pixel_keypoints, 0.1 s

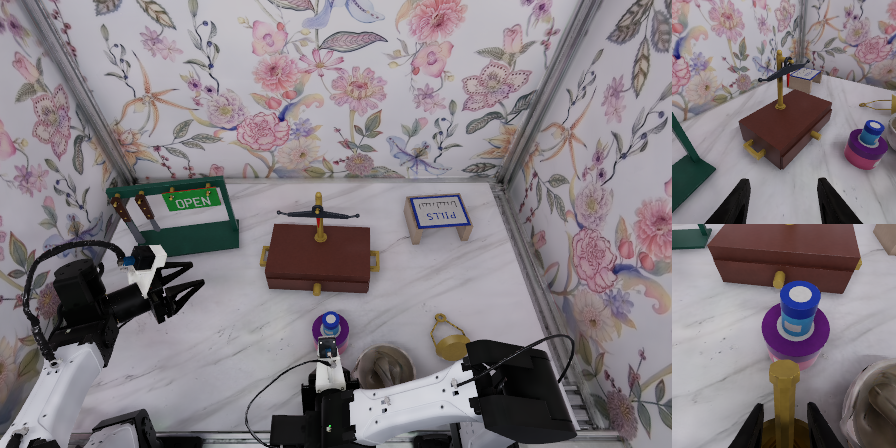R -15 283 772, -8 -26 96, 100 -8 6, 31. L -280 100 770, 78 -35 53, 62 60 -52, 48. Camera 865, 0 -64 -77

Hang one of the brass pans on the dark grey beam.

R497783502477719502506714502 L292618500364592502351561498
